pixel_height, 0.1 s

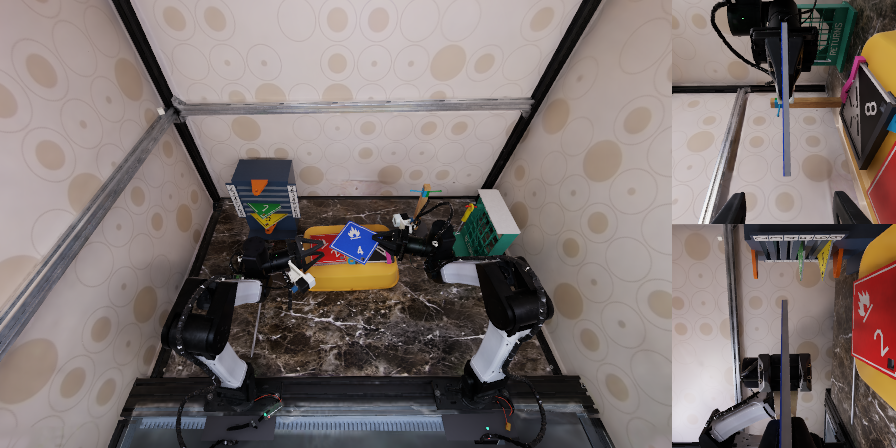R 119 681 506, -97 1 24, 1 100 -1, 5. L -55 681 466, 95 0 32, 0 100 0, 52. Camera 879, -1 77 64, 100 1 0

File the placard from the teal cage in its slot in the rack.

R378238200500539501495 L318258200499461499504
